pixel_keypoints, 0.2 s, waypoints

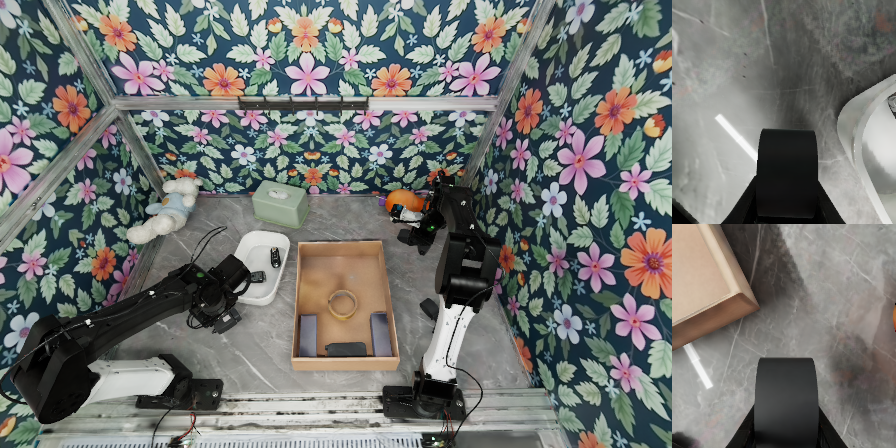R 239 46 972, -31 45 84, 41 -73 55, 34. L -324 235 842, -24 42 88, 63 -62 47, 35. Camera 882, 1 -64 -77

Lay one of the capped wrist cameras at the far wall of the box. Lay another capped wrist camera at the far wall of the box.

R592492458570522475573515455 L377618479385627472379636491
